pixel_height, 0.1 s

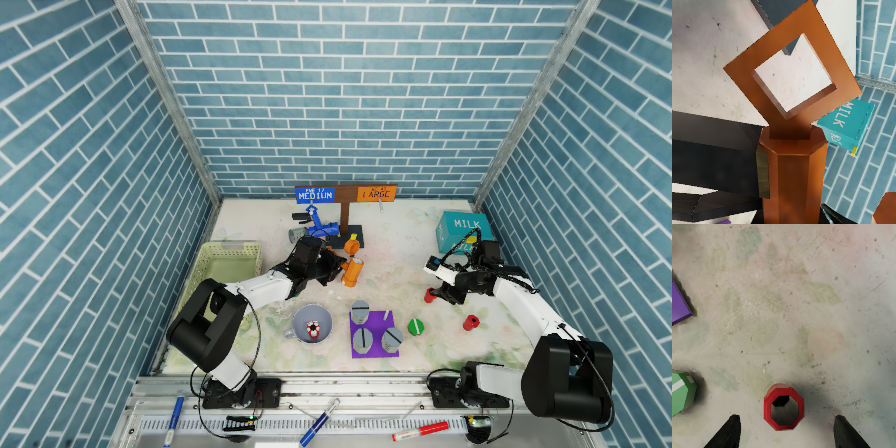R 317 771 402, -43 83 36, 48 -13 87, 55. L 26 759 473, 67 55 50, 34 -83 44, 23. Camera 883, 1 77 64, 100 -1 0

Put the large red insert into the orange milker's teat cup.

R441289104489502501501 L342263124500500500477
